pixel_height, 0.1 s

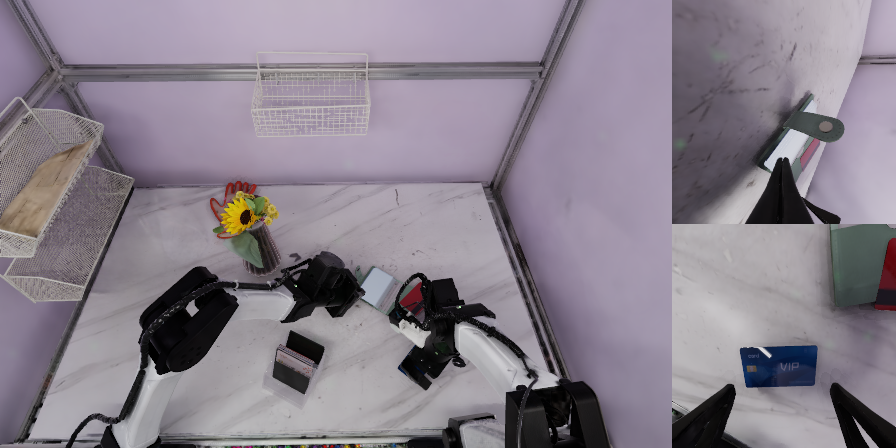R 193 848 308, -10 99 11, 68 -1 74, 93. L 57 857 477, 65 65 39, 52 -76 39, 0. Camera 882, 0 78 63, 100 0 0

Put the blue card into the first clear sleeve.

R425361029500500500501 L359294018498499503501
